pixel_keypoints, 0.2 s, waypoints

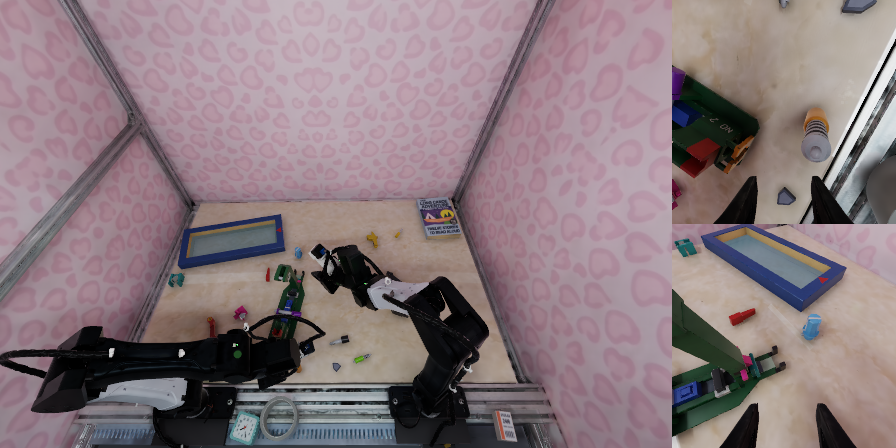R -54 145 896, -68 -6 73, 58 -66 48, 41. L -149 365 751, 17 39 91, 34 84 -42, 40. Camera 884, -2 -64 -77

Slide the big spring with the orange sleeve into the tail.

R509579500476581497490555503 L426711497451727492444688499
